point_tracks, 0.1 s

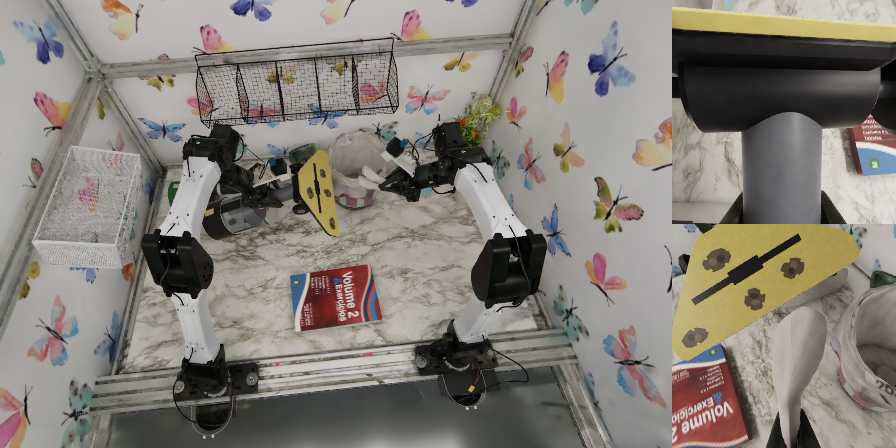R 122 -97 896, -82 14 56, 30 -72 62, 7. L -153 -69 924, 69 33 65, 7 86 -51, 36. Camera 970, -2 -55 -84
0: (430.6, 174.9, 0.829)
1: (383.4, 188.8, 0.888)
2: (385.6, 181.9, 0.904)
10: (236.9, 178.3, 0.846)
11: (276.8, 206.3, 0.910)
12: (277.1, 188.5, 0.939)

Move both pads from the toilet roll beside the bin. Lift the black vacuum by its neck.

0: (433.3, 193.4, 0.868)
1: (391.8, 198.3, 0.950)
2: (395.3, 193.8, 0.960)
10: (236.8, 178.4, 0.846)
11: (276.9, 200.6, 0.919)
12: (277.0, 194.2, 0.929)
